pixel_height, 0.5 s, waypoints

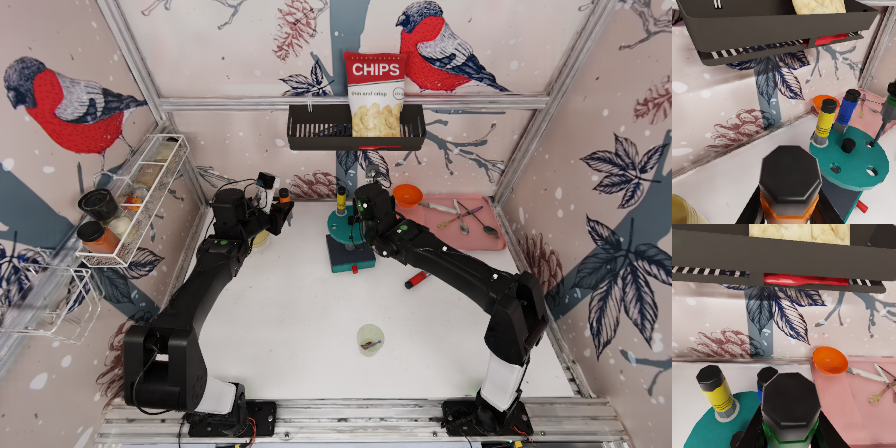R 94 584 603, 2 30 95, 100 -8 0, 26. L -134 587 574, 54 26 80, 83 0 -56, 26. Camera 885, 0 76 65, 100 0 0

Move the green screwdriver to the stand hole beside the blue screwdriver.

R372192316506496506474 L286203298500500500474
